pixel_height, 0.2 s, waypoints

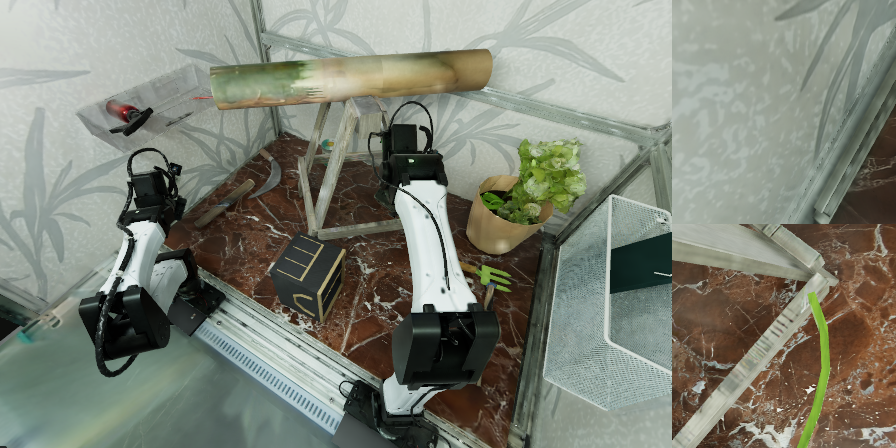R 157 501 451, 26 84 48, 76 13 -63, 3. L -499 631 596, -42 53 74, 84 54 9, 22. Camera 782, 0 78 62, 100 0 0

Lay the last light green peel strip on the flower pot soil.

R427190283510494500498 L166200150500500500500
